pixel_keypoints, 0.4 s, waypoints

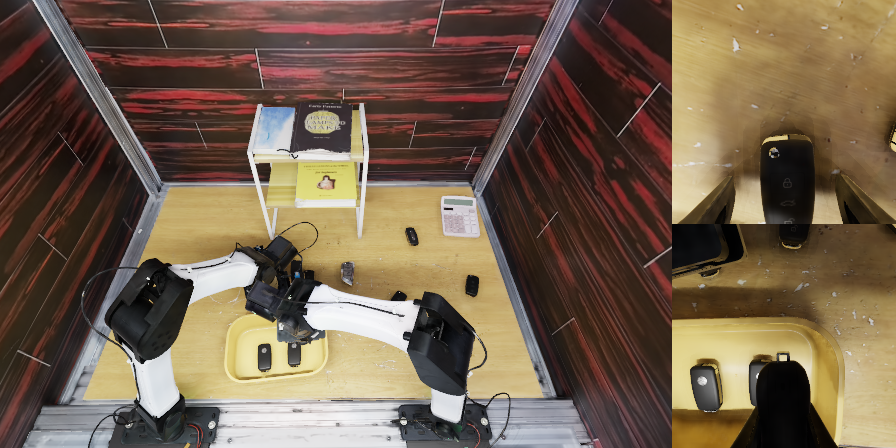R -77 248 804, -3 41 91, 100 -7 6, 31. L -185 195 956, -8 41 91, 95 -24 20, 68. Camera 891, 1 -62 -79

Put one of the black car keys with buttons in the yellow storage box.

R464645499459658500476655499 L430587500449597500421609502
